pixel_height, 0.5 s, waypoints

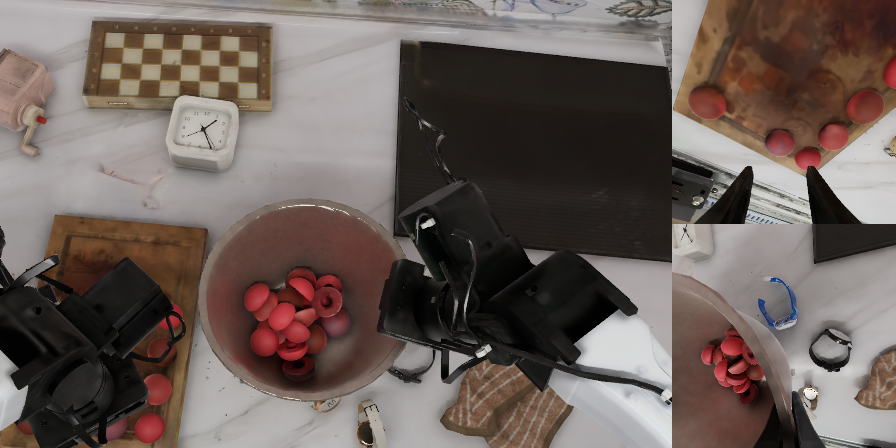R 123 704 240, -27 92 29, 94 32 -15, 8. L -173 788 154, -1 100 0, 85 1 53, 46. Camera 863, 8 90 42, 100 -8 0

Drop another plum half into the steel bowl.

R400310159500500500492 L111412052502500496501
